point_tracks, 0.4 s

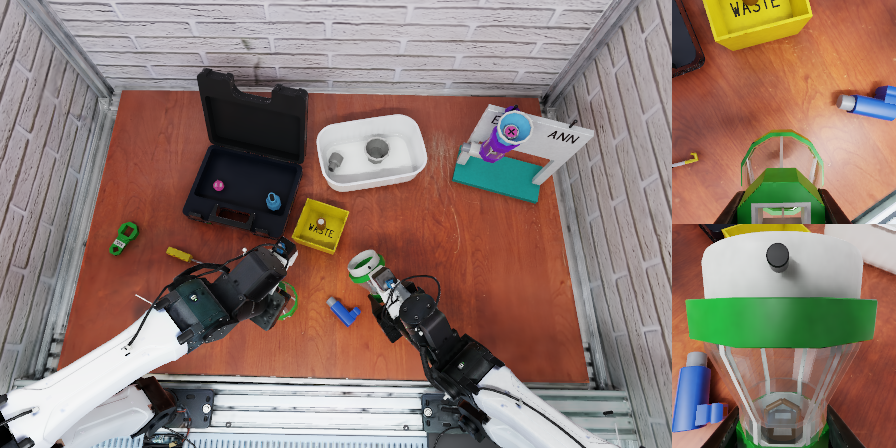R 94 137 832, -43 -38 82, 79 -59 14, 44. L -119 132 786, 25 5 97, 83 51 -24, 43. Camera 911, 1 -34 -94
0: (418.0, 326.9, 0.733)
1: (370.4, 302.0, 0.827)
2: (395.1, 282.5, 0.836)
10: (244.2, 301.4, 0.670)
11: (287.0, 302.6, 0.778)
12: (260.6, 284.3, 0.794)

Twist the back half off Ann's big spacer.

0: (418.0, 326.8, 0.733)
1: (378.9, 295.2, 0.830)
2: (386.7, 289.1, 0.833)
10: (250.3, 301.0, 0.703)
11: (279.6, 290.8, 0.818)
12: (271.2, 285.6, 0.822)
